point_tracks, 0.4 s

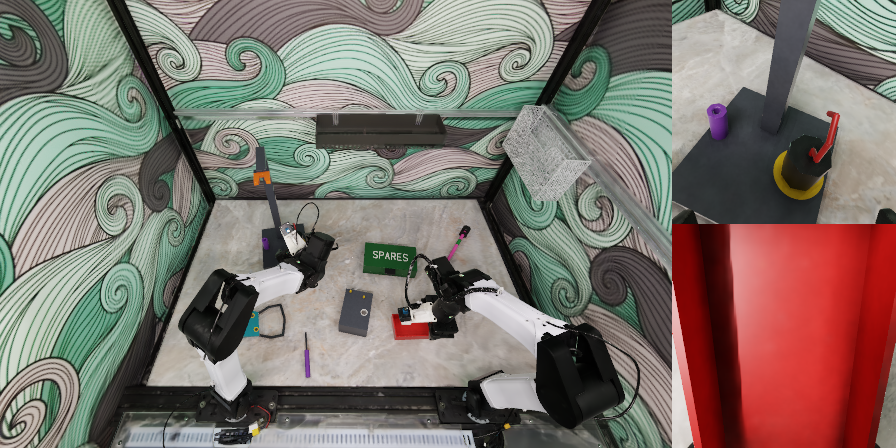R 266 289 834, -13 64 75, -4 -76 65, 66. L -133 63 926, -41 -35 84, 83 -52 19, 92. Camera 879, 0 -64 -77
0: (446.8, 307.4, 0.743)
1: (433.2, 340.8, 0.806)
2: (425.8, 311.0, 0.862)
10: (306.3, 261.0, 0.825)
11: (308.8, 234.5, 0.937)
12: (278.6, 253.5, 0.916)

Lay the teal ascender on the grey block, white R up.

0: (425.0, 310.5, 0.765)
1: (409.0, 340.1, 0.833)
2: (410.5, 313.2, 0.884)
10: (291.2, 269.4, 0.793)
11: (290.4, 249.0, 0.916)
12: (265.6, 277.1, 0.882)
